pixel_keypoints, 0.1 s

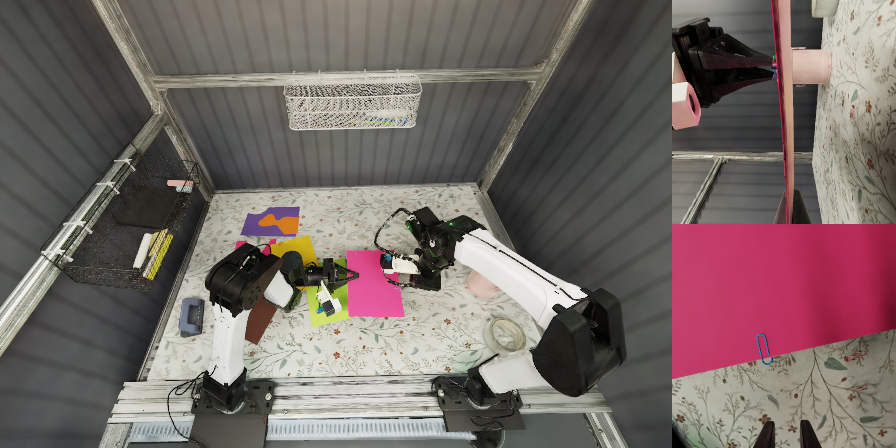R 217 159 732, -9 58 81, 21 -78 59, 16. L 53 152 787, 100 -2 -2, 3 63 78, 0. Camera 821, -3 -62 -79

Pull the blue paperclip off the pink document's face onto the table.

R586556501570600494569578502 L477578500518578496518575505
